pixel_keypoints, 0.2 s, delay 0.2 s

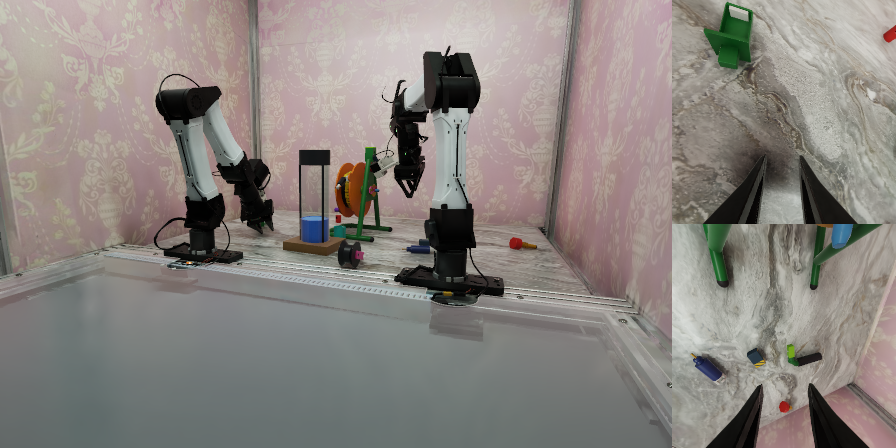R 219 -97 1136, 15 86 48, 40 -50 77, 44. L -226 14 1268, 23 68 70, 97 -23 -9, 33. Camera 273, 0 -98 -19

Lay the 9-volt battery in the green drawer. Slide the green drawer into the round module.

R578402499580468487583457487 L415458495438494499419499500
